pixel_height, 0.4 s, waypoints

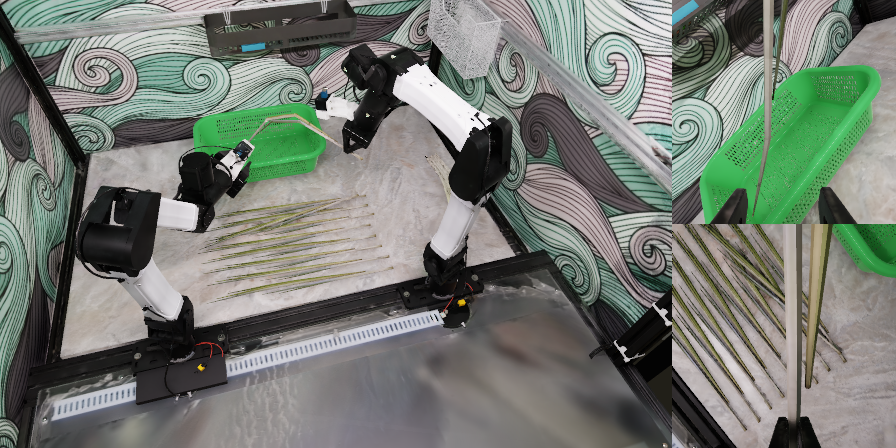R 31 666 812, -36 92 14, 37 0 93, 6. L -238 738 853, 31 16 94, 76 55 -35, 43. Camera 929, 0 75 66, 100 0 0

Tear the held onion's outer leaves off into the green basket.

R351146272501501502497 L246157193499499500499
